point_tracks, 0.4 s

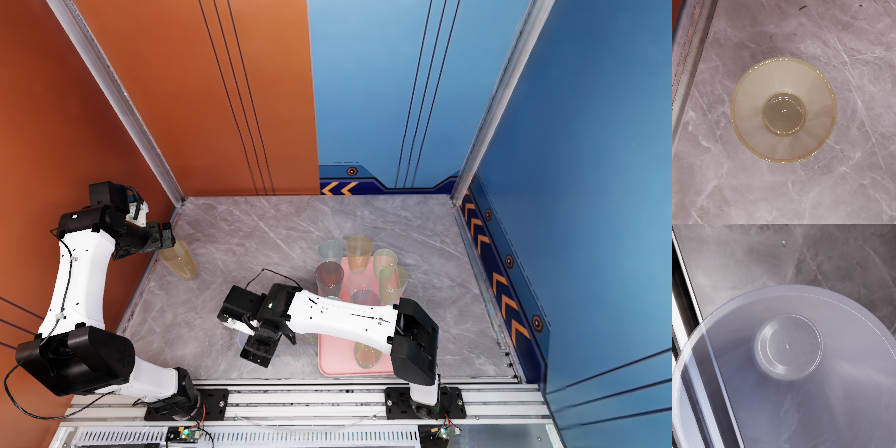R -178 284 722, -30 54 78, 27 -74 62, 93. L -488 55 780, -13 23 96, 96 -22 18, 93. Camera 880, -1 -64 -77
0: (270.2, 325.3, 0.628)
1: (254.1, 361.8, 0.687)
2: (273.6, 317.2, 0.756)
10: (128.6, 235.6, 0.664)
11: (176.0, 239.5, 0.790)
12: (130.8, 249.4, 0.769)

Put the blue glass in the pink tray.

0: (260.9, 325.5, 0.651)
1: (245.8, 360.5, 0.711)
2: (265.9, 316.9, 0.780)
10: (128.6, 235.6, 0.664)
11: (176.2, 239.6, 0.790)
12: (130.7, 249.6, 0.769)
